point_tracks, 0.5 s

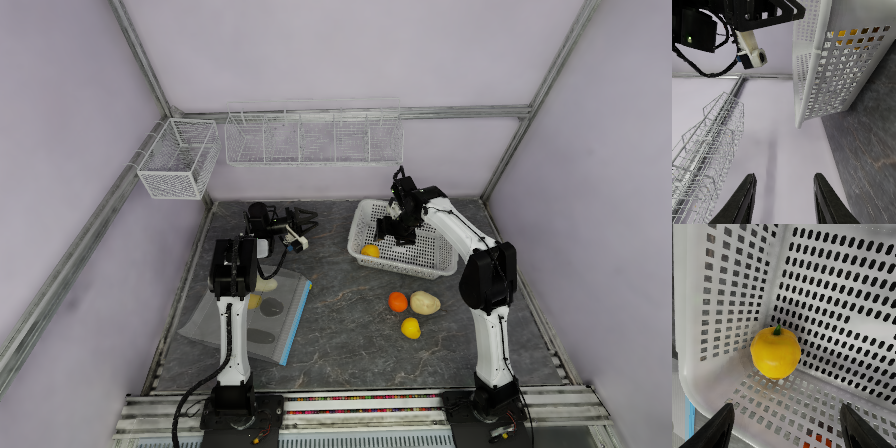R 165 52 945, -32 49 81, 95 17 27, 78. L -75 -15 988, 97 -19 16, 0 65 76, 43. Camera 886, 0 -64 -77
0: (405.9, 222.0, 0.848)
1: (373.1, 237.8, 0.932)
2: (400.4, 242.6, 0.958)
10: (278.4, 226.2, 0.969)
11: (314.4, 225.5, 1.012)
12: (313.4, 213.2, 0.964)

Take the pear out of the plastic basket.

0: (401.1, 221.2, 0.864)
1: (368.4, 237.5, 0.944)
2: (395.5, 245.1, 0.968)
10: (278.4, 226.2, 0.969)
11: (314.5, 225.6, 1.012)
12: (313.4, 213.1, 0.964)
